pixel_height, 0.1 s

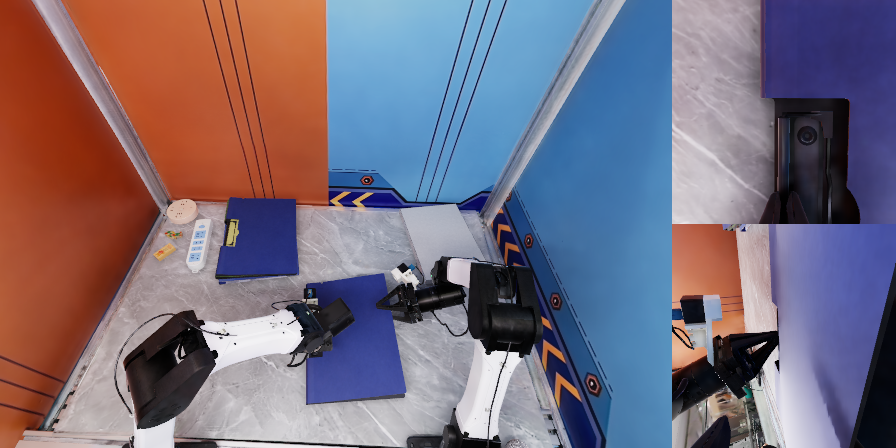R 134 764 366, -94 34 -8, 34 94 2, 55. L -58 817 314, -6 93 37, 100 4 7, 6. Camera 835, 1 76 65, 100 -1 0

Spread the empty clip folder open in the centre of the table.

R384309071500500500501 L311337018500500500494
